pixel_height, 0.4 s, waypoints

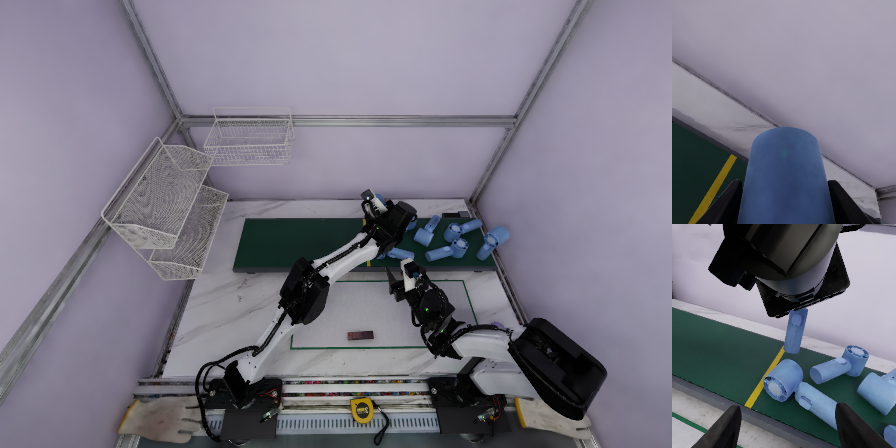R 196 730 427, -32 7 95, 93 -17 33, 66. L 151 687 635, -7 33 94, 82 -53 24, 52. Camera 894, 1 78 63, 100 -1 0

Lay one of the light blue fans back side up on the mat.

R395256202516498503499 L374206260473511471487
